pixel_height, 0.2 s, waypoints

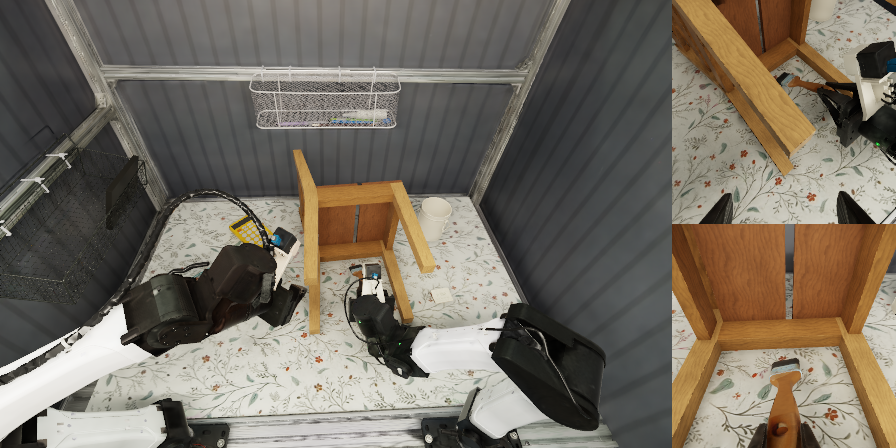R 84 679 429, -9 31 95, 100 0 9, 18. L -82 514 324, 42 64 64, 84 0 -54, 58. Camera 805, 1 73 68, 100 -2 0

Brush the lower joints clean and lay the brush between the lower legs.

R364303079490496499495 L288285291500500500499
